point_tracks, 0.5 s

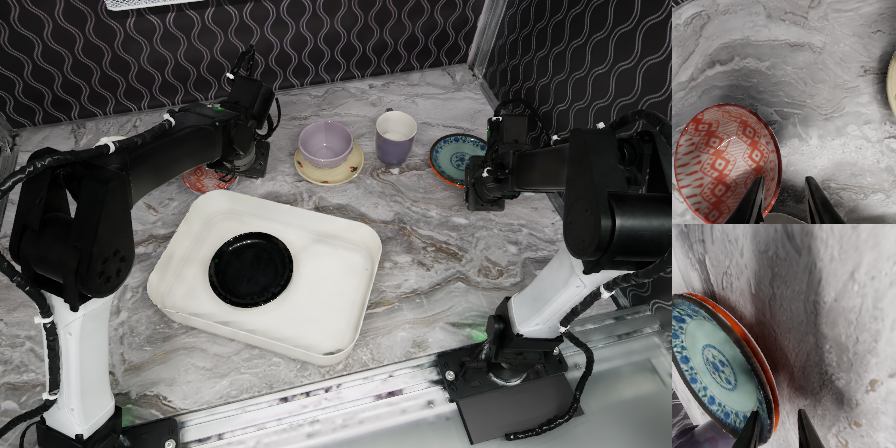R 278 -75 876, 1 0 100, -2 100 0, 27. L -185 -117 837, -18 4 98, 97 15 17, 32. Camera 723, 0 -55 -84
0: (493.8, 181.7, 0.756)
1: (472.8, 175.8, 0.876)
2: (472.3, 198.7, 0.876)
10: (237.9, 151.1, 0.719)
11: (254.1, 166.2, 0.841)
12: (227.2, 161.6, 0.832)

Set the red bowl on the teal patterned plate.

0: (493.8, 181.9, 0.756)
1: (472.7, 175.7, 0.876)
2: (472.2, 199.0, 0.877)
10: (237.4, 153.0, 0.719)
11: (253.1, 169.2, 0.841)
12: (225.9, 164.3, 0.832)
